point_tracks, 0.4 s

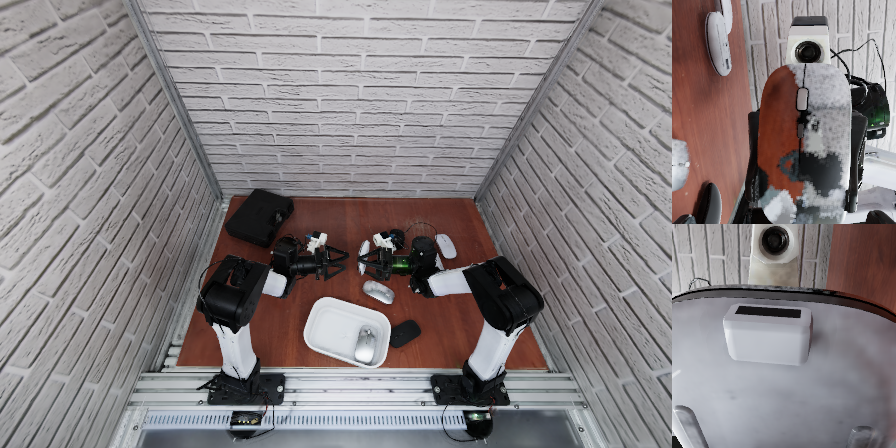R 79 123 832, -100 -2 8, 6 58 81, 56. L 22 119 844, 98 -6 17, 10 -58 -81, 79. Camera 882, 2 -63 -78
0: (401.2, 265.1, 0.822)
1: (361.9, 258.0, 0.801)
2: (361.4, 269.4, 0.863)
10: (304.6, 265.2, 0.824)
11: (345.0, 254.4, 0.804)
12: (341.2, 269.0, 0.884)

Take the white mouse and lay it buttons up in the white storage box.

0: (399.2, 267.8, 0.811)
1: (360.3, 262.1, 0.785)
2: (358.4, 269.9, 0.837)
10: (307.0, 258.0, 0.819)
11: (347.1, 247.3, 0.787)
12: (345.1, 261.0, 0.871)
